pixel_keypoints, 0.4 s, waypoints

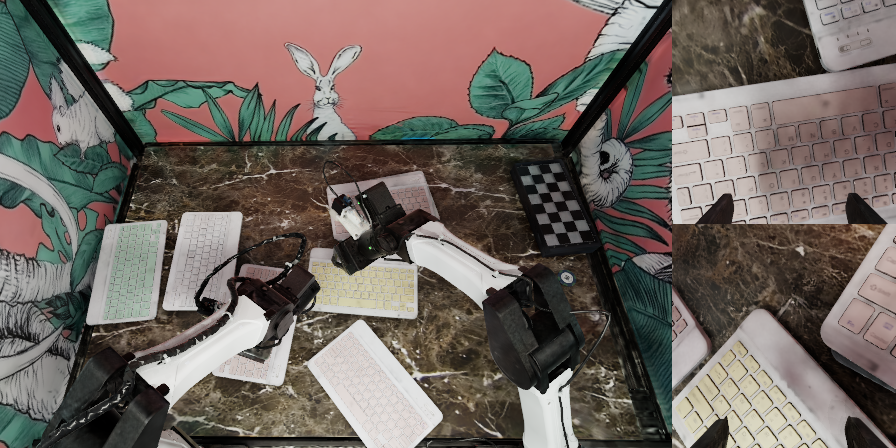R 25 66 885, -48 26 83, 73 -41 55, 66. L -164 212 809, -34 30 89, 29 -86 41, 66. Camera 865, -2 -48 -88

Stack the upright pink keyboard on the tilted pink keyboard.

R508536494466574484487541487 L417678479424645485410710494
